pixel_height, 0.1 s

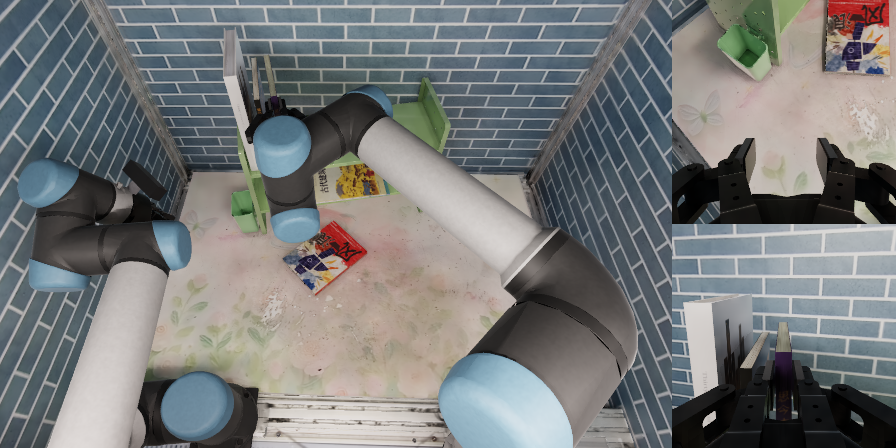R -127 506 614, -20 1 98, 98 -2 20, 13. L -361 694 460, 26 91 32, 72 3 -69, 47. Camera 1000, -1 83 55, 100 2 0

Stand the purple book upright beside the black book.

R272106486501503500487 L175226306500500500501
